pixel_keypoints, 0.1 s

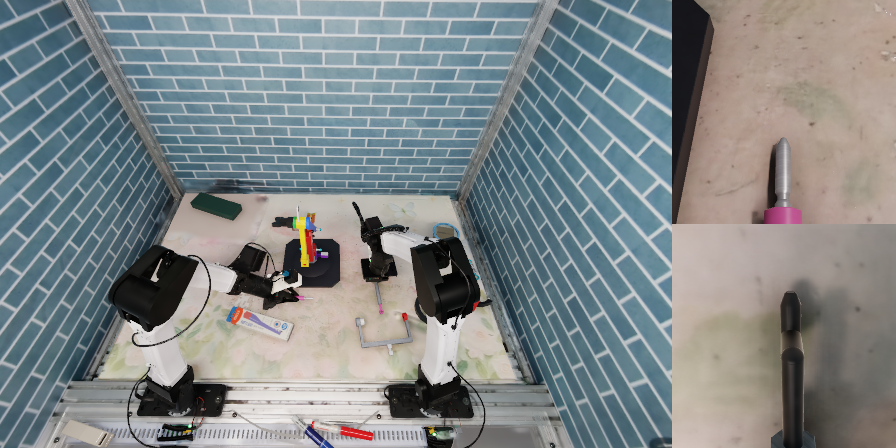R 128 180 962, -1 60 80, 100 -7 6, 10. L -126 226 920, 78 38 50, 5 76 -65, 12. Camera 861, 1 -65 -76

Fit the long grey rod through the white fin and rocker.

R545547471538577474544576473 L422585469458607475459597468
